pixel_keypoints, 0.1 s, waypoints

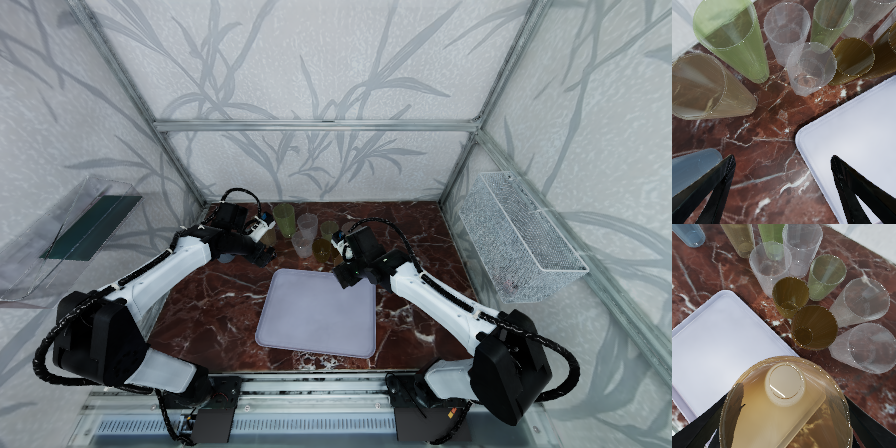R 34 134 722, -36 17 92, 78 -48 39, 82. L -243 82 765, 25 21 95, 81 48 -32, 95. Camera 799, 0 -64 -77

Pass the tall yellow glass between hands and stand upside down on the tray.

R517567509490578510512554504 L401515519439533519411511517
